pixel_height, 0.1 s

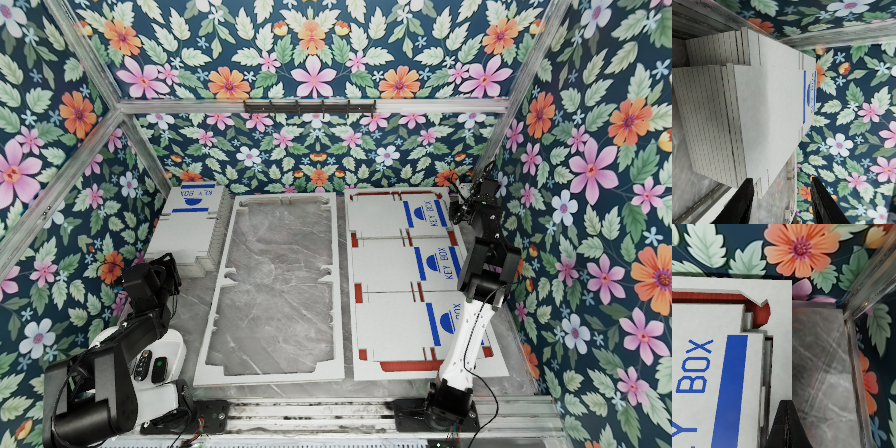R 416 830 716, -2 72 70, 100 -1 4, 0. L -474 771 467, -22 38 90, 2 -92 40, 43. Camera 916, 0 79 62, 100 0 0

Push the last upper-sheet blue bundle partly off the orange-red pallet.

R454212072499500501500 L187260136496516496501
